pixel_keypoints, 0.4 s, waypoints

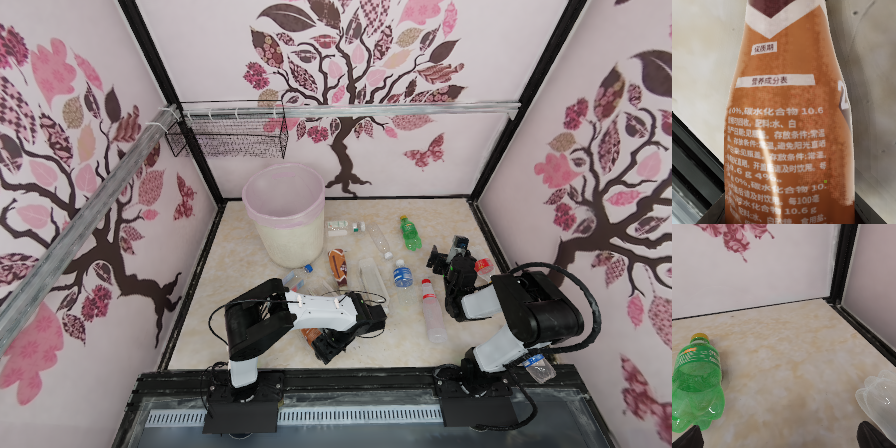R 380 93 911, 22 -56 80, 97 18 -15, 89. L -27 362 789, -31 64 70, 70 -34 62, 58. Camera 868, -1 -66 -75

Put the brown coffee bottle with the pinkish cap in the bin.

R616579500 L502653452497666456479689460
